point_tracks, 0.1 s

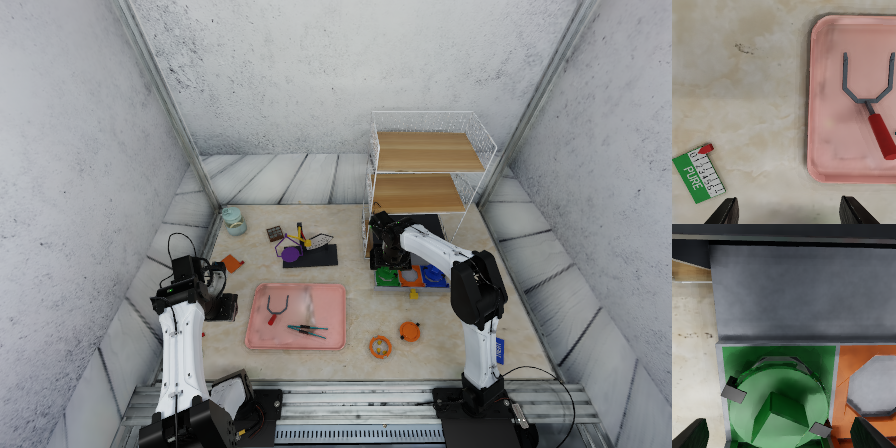R 177 148 957, 4 53 85, 100 0 -5, 83. L -308 236 771, 0 38 92, 100 -2 0, 57. Camera 890, 0 -66 -75
0: (392.8, 252.0, 0.855)
1: (372.9, 267.4, 0.960)
2: (403.5, 267.7, 0.954)
10: (204.8, 305.2, 0.660)
11: (237.9, 310.0, 0.771)
12: (209.6, 310.6, 0.771)

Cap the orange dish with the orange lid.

0: (401.3, 257.5, 0.797)
1: (377.5, 271.0, 0.905)
2: (413.1, 278.1, 0.888)
10: (204.7, 305.2, 0.660)
11: (237.8, 310.0, 0.771)
12: (209.8, 310.6, 0.771)
